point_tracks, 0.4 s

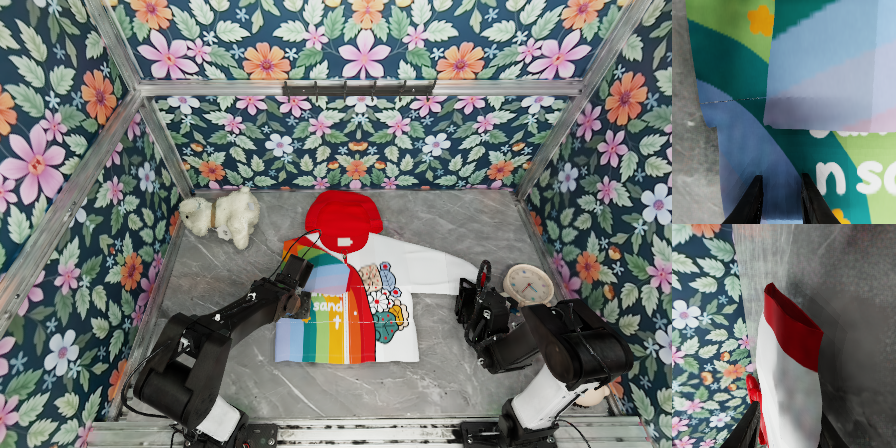R 348 173 963, 0 -47 88, -1 88 47, 37. L -111 218 930, 2 29 96, 100 7 -4, 27. Camera 902, 0 -61 -79
0: (478.2, 317.7, 0.857)
1: (464.4, 278.5, 0.950)
2: (460.7, 295.1, 0.976)
10: (287.1, 302.7, 0.815)
11: (302.9, 306.8, 0.929)
12: (285.4, 305.4, 0.931)

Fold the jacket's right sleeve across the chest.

0: (478.1, 314.1, 0.849)
1: (466.2, 269.8, 0.925)
2: (461.2, 284.4, 0.961)
10: (287.1, 302.7, 0.815)
11: (297.9, 306.4, 0.929)
12: (290.4, 305.8, 0.930)
